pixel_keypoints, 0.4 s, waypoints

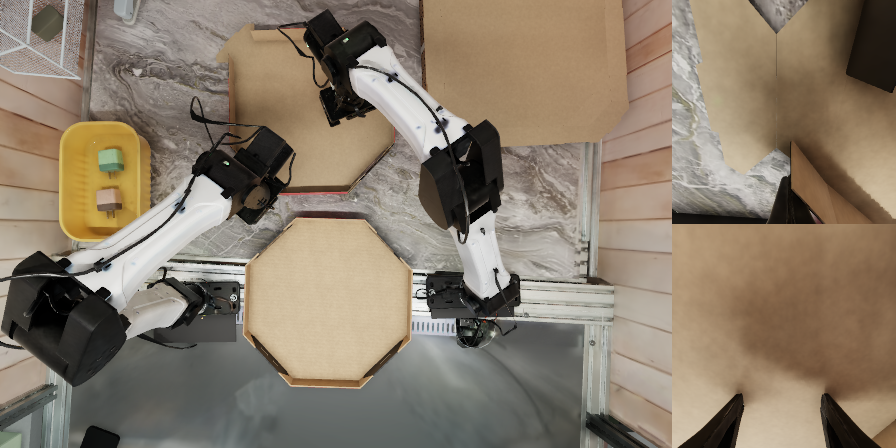R 28 -243 729, 1 2 100, 92 -38 0, 59. L -153 -53 714, -1 3 100, 66 -75 3, 0. Camera 739, 0 -2 -100

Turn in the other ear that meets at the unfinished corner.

R513306522495351519530329519 L413421489431431491425441491
